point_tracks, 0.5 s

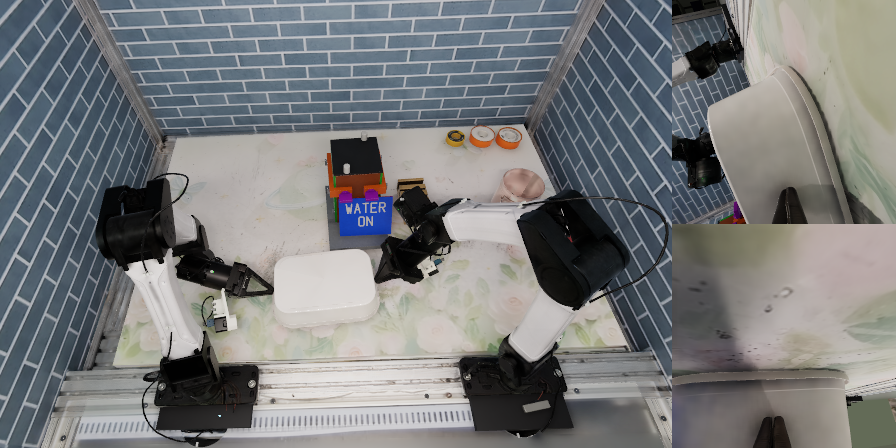R 101 124 875, -57 60 56, 24 77 -59, 0. L -155 150 870, 94 30 16, -25 29 93, 0. Camera 836, -2 -57 -82
0: (416.4, 248.6, 0.808)
1: (378.8, 274.7, 0.881)
2: (381.5, 282.2, 0.869)
10: (215.4, 275.4, 0.850)
11: (267.5, 290.5, 0.879)
12: (268.2, 289.4, 0.861)

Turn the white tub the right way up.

0: (435.3, 240.9, 0.825)
1: (395.6, 272.4, 0.880)
2: (397.5, 278.2, 0.864)
10: (239.1, 260.4, 0.868)
11: (287.0, 283.0, 0.885)
12: (287.4, 282.4, 0.866)
